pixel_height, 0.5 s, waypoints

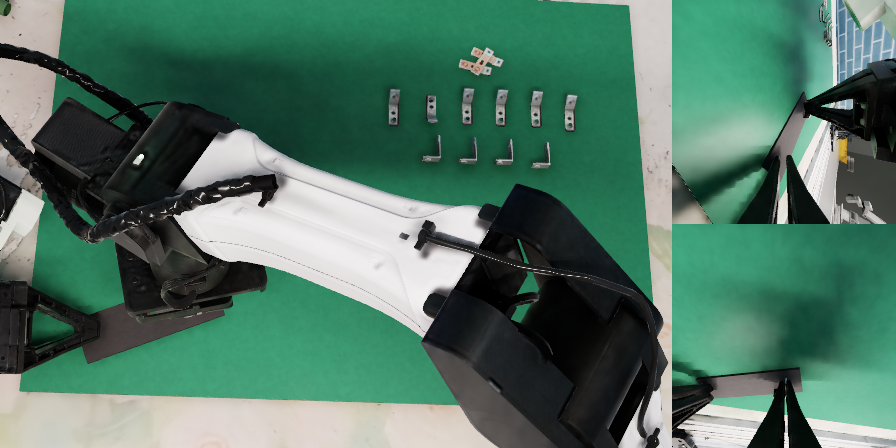R -52 831 224, 0 100 -3, 98 0 22, 1. L -143 835 193, 84 52 12, 54 -83 -17, 6. Camera 854, 7 94 32, 100 -7 0

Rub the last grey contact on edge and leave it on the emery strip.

R177295026499500508499 L081338014496500501501
